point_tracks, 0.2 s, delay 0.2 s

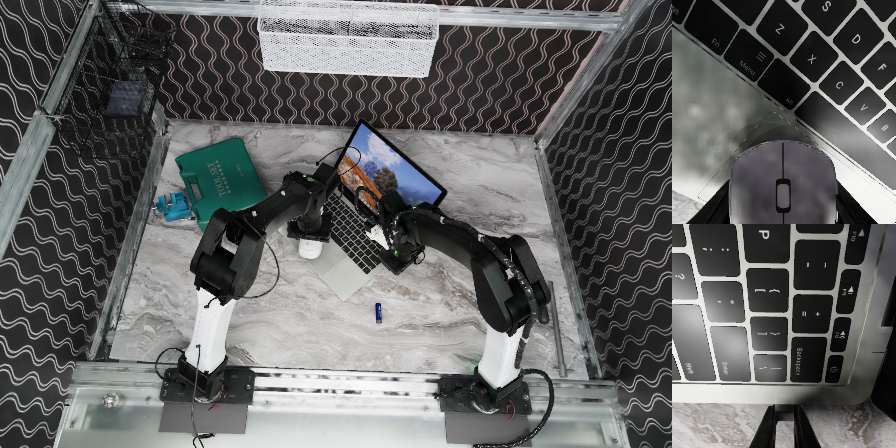R 151 103 1053, -5 45 89, 74 -58 34, 13. L -63 35 1073, 1 44 90, 99 13 -7, 57. Camera 989, 2 -47 -88
0: (404.6, 245.3, 0.946)
1: (390.8, 268.6, 1.047)
2: (399.9, 260.7, 1.058)
10: (308.9, 216.4, 0.965)
11: (326.6, 239.4, 1.070)
12: (297.2, 235.6, 1.076)

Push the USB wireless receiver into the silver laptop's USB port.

0: (402.7, 243.3, 0.945)
1: (387.1, 263.4, 1.050)
2: (395.0, 256.5, 1.059)
10: (307.8, 224.3, 0.980)
11: (321.9, 249.6, 1.081)
12: (296.5, 245.9, 1.085)
